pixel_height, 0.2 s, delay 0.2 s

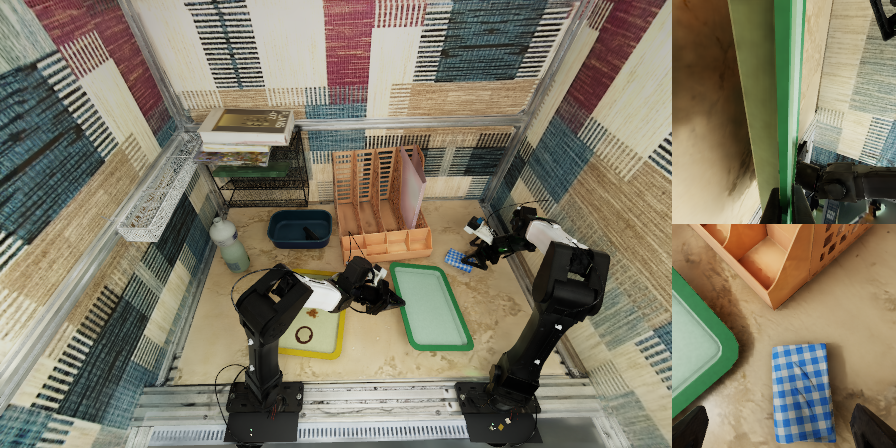R 427 786 564, -56 76 33, 59 9 80, 91. L 169 801 389, 91 42 -6, 42 -91 5, 6. Camera 882, -2 75 67, 100 3 0

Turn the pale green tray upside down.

R470252096500500500501 L402300104502501493494
